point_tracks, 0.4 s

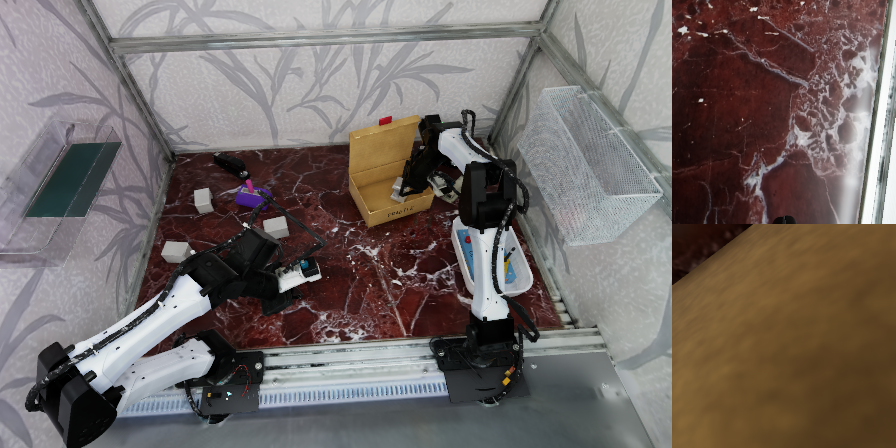R 209 -114 1068, -37 45 81, -23 80 -55, 49. L -88 162 791, 56 34 75, 26 79 -55, 0. Camera 872, -2 -57 -82
0: (426.7, 163.6, 0.970)
1: (405.4, 178.7, 1.087)
2: (402.6, 195.4, 1.049)
10: (258.8, 284.1, 0.700)
11: (298.2, 299.3, 0.785)
12: (296.5, 291.4, 0.796)

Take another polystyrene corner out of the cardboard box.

0: (428.7, 159.4, 0.951)
1: (406.2, 181.5, 1.054)
2: (405.2, 187.5, 1.039)
10: (258.8, 284.2, 0.700)
11: (298.1, 299.4, 0.785)
12: (296.4, 291.4, 0.796)
